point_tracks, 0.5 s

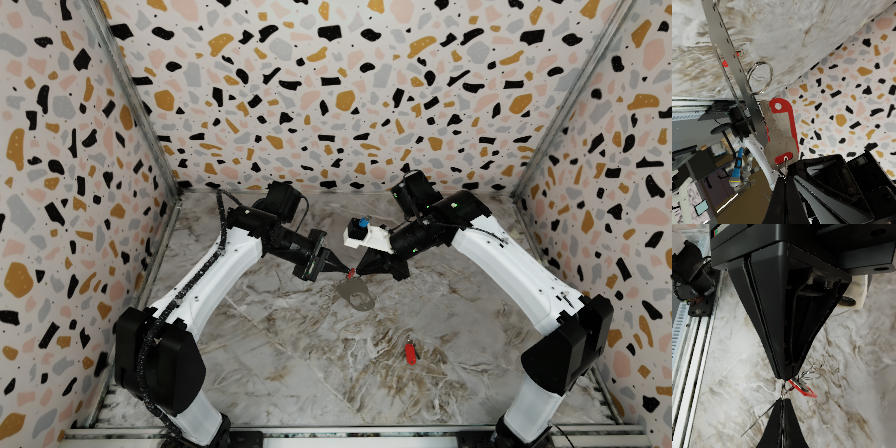R 54 94 734, -71 51 48, -3 -71 71, 2. L 15 92 736, 84 40 38, 39 -91 11, 2. Camera 875, 2 -64 -77
0: (409.9, 241.2, 0.676)
1: (362.8, 274.1, 0.726)
2: (361.9, 265.6, 0.742)
10: (291.9, 246.7, 0.691)
11: (345.5, 263.8, 0.737)
12: (341.4, 273.8, 0.735)

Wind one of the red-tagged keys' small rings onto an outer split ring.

0: (409.6, 241.6, 0.676)
1: (362.6, 274.5, 0.726)
2: (361.8, 266.8, 0.740)
10: (291.6, 248.5, 0.696)
11: (344.1, 266.1, 0.744)
12: (340.2, 275.0, 0.742)
